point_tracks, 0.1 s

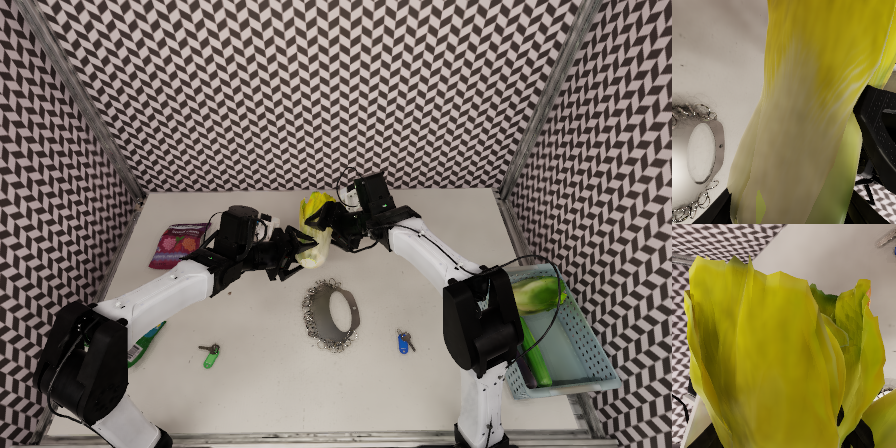R -39 13 894, -76 11 64, 59 54 60, 66. L -62 64 855, 80 -1 59, 40 -73 -55, 64. Camera 883, -1 -64 -77
0: (360.3, 224.1, 0.817)
1: (307.5, 219.7, 0.868)
2: (330.2, 239.2, 0.919)
10: (258.6, 255.5, 0.784)
11: (315.3, 239.2, 0.832)
12: (301.7, 265.1, 0.879)

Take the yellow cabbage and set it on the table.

0: (360.3, 224.1, 0.817)
1: (308.8, 220.8, 0.870)
2: (329.0, 238.2, 0.917)
10: (258.6, 255.5, 0.784)
11: (313.8, 242.1, 0.837)
12: (303.1, 262.5, 0.874)
